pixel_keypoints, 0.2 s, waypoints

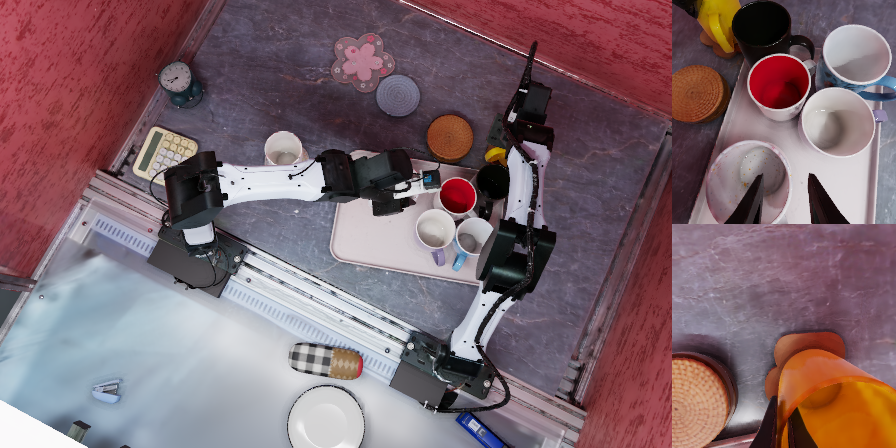R 384 -201 1271, 14 -18 97, 94 33 -7, 8. L 151 -60 1177, 64 11 76, 5 98 -18, 34. Camera 1299, 0 -19 -98

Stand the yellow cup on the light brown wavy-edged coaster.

R680369500666364500676368500 L541446509574478510571440510
